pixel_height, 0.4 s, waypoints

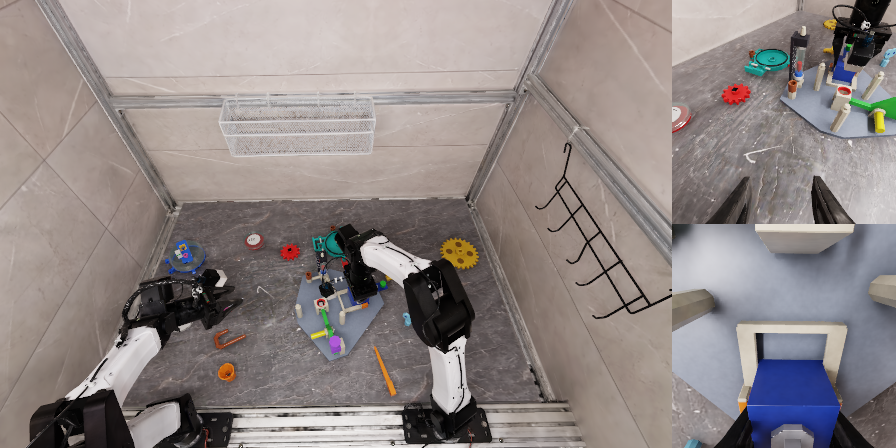R 59 851 439, -2 100 0, -32 0 95, 48. L -276 761 383, 72 43 55, 61 -1 -79, 40. Camera 896, -1 77 64, 100 1 0

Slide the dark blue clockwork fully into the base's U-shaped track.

R353294044499501502490 L234296135500500500499
